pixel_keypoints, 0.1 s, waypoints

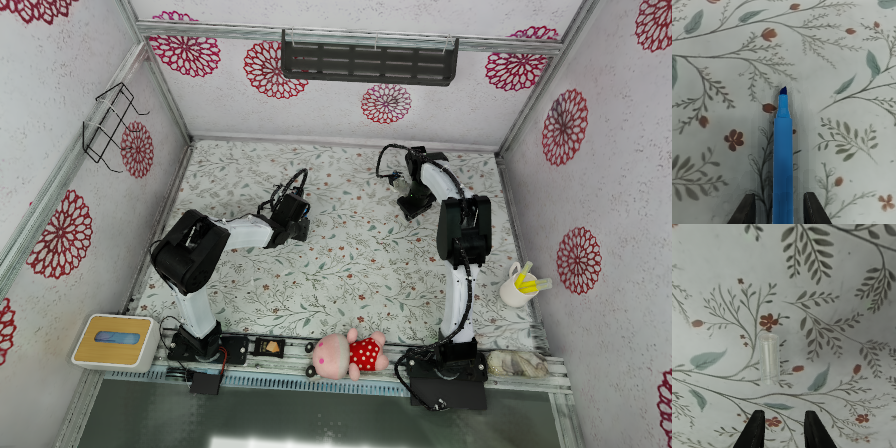R 235 -28 1110, 1 50 86, 83 -48 28, 25. L -118 1 1104, 14 -10 98, 97 22 -12, 29. Camera 983, 1 -53 -85

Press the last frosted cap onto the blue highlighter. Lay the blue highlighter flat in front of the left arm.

R583455498571495496579486495 L451507500471503500454497501
